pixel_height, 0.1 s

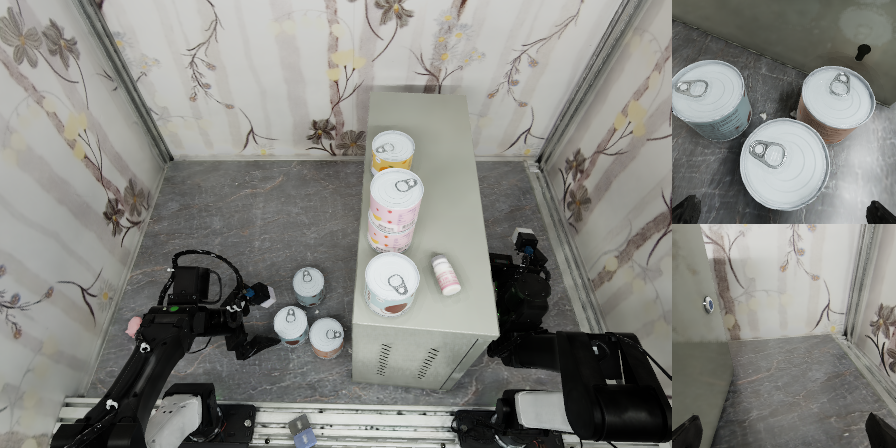R 353 762 465, 14 8 99, 99 3 -15, 94. L -165 821 310, 74 63 23, 33 -4 -94, 93. Camera 926, -2 83 56, 100 2 0

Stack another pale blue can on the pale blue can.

R504242164500500500500 L268322096506504489501
